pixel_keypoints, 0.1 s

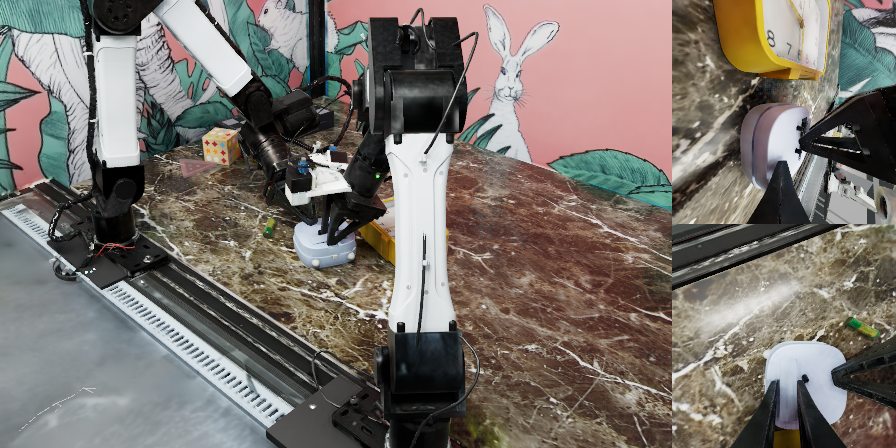R -7 14 1004, -45 80 40, -35 -58 74, 19. L -43 -11 1052, 50 82 -27, 26 -44 -86, 0. Camera 579, 0 -86 -51

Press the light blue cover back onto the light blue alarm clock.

R533394476499500486491479481 L438404502473490504471498504
